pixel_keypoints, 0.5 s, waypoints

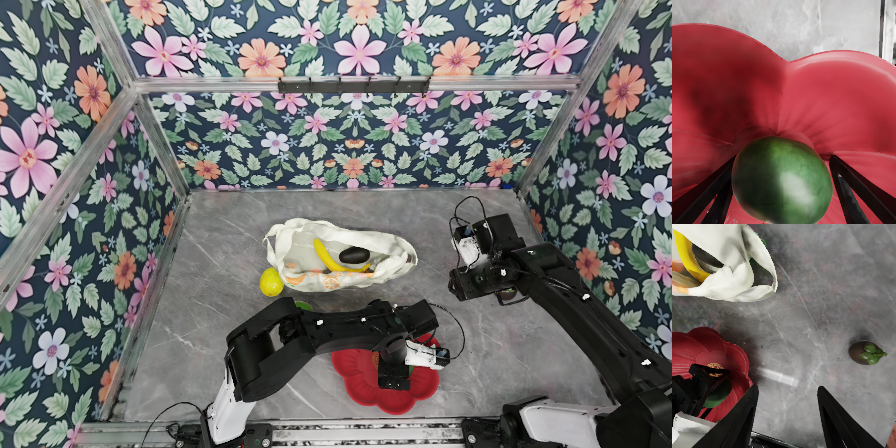R 291 137 803, -12 30 95, 96 -22 19, 59. L 149 337 833, 25 65 71, -15 76 -64, 91. Camera 882, 0 -63 -78

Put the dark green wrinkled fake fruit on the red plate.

R643571513601595508633575513 L554673471561746471562669478
